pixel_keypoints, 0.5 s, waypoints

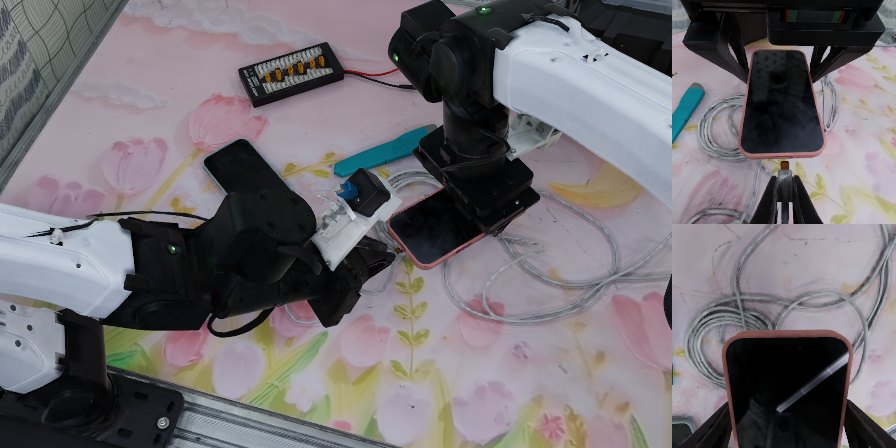R 149 -24 712, 16 45 88, 54 70 -46, 73. L 45 33 679, 77 -10 63, 50 70 -51, 9. Camera 720, -1 -52 -85

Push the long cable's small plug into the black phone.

R629382496612451483643498511 L449574500548559503538539496
